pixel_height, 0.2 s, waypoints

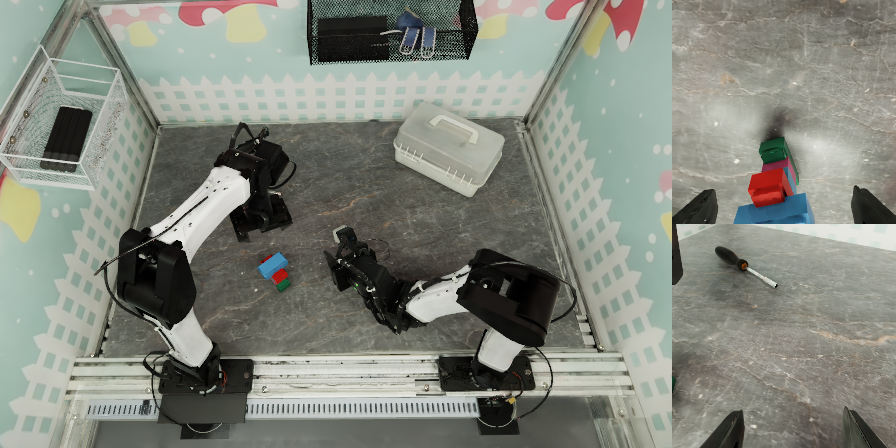R -12 859 429, -49 36 79, 85 2 52, 54. L -178 817 457, -4 100 5, 92 2 38, 74. Camera 948, -2 86 50, 100 2 0

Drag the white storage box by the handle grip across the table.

R348248083495500493501 L268226130512514502494
